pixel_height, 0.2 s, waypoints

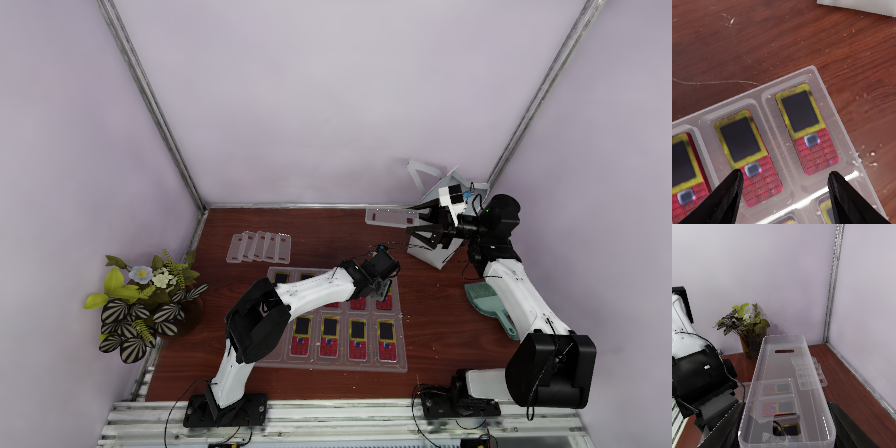R 197 515 456, -99 0 15, 15 2 99, 55. L 139 794 438, 29 83 47, 89 -6 -45, 62. Camera 903, 2 76 65, 100 -3 0

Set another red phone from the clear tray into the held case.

R412220387500500500459 L382282102504474498499
